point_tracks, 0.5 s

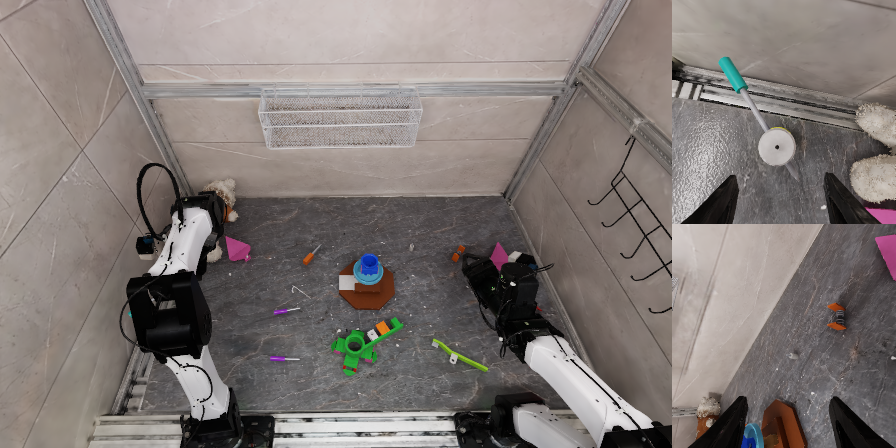R 345 107 849, -7 -42 90, 53 75 39, 61. L -391 116 841, -62 57 54, -20 -78 60, 62. Camera 897, 0 -64 -77
0: (496.1, 295.6, 0.741)
1: (466.5, 255.0, 0.833)
2: (478.2, 277.4, 0.865)
10: (198.8, 244.3, 0.776)
11: (181.1, 256.5, 0.866)
12: (178.4, 284.6, 0.817)

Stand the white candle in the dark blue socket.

0: (496.1, 295.6, 0.741)
1: (466.5, 254.9, 0.833)
2: (478.2, 277.4, 0.865)
10: (199.1, 247.6, 0.789)
11: (179.1, 261.1, 0.873)
12: (176.3, 288.6, 0.820)
